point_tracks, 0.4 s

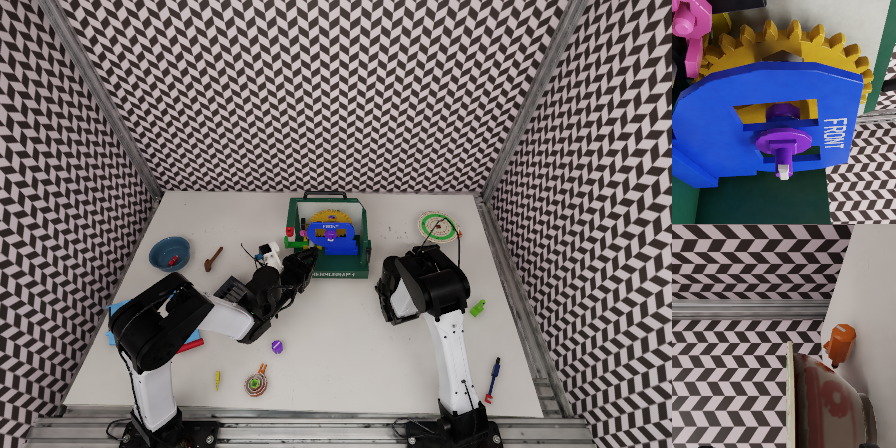R 276 86 971, 79 -47 40, -1 65 76, 55. L -58 77 881, 55 -60 59, 14 -63 -77, 19. Camera 870, 0 -64 -77
0: (403.2, 276.6, 0.922)
1: (436.1, 246.5, 0.942)
2: (430.3, 261.8, 0.999)
10: (284.1, 286.7, 0.810)
11: (314.4, 249.6, 0.866)
12: (313.0, 258.1, 0.896)

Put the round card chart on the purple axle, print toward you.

0: (407.7, 271.1, 0.934)
1: (439.4, 240.7, 0.955)
2: (433.1, 255.9, 1.013)
10: (284.1, 286.7, 0.810)
11: (314.4, 249.6, 0.866)
12: (313.0, 258.0, 0.896)
